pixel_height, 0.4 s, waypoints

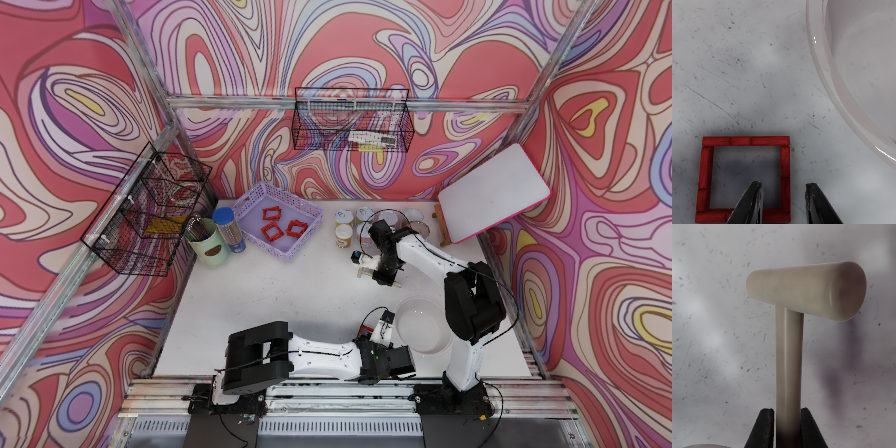R 157 828 433, -6 100 5, 40 -3 92, 12. L 130 852 243, 24 78 57, 91 1 -40, 28. Camera 896, 0 78 63, 100 -1 0

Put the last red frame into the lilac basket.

R380279063499500505488 L378343024499501500501
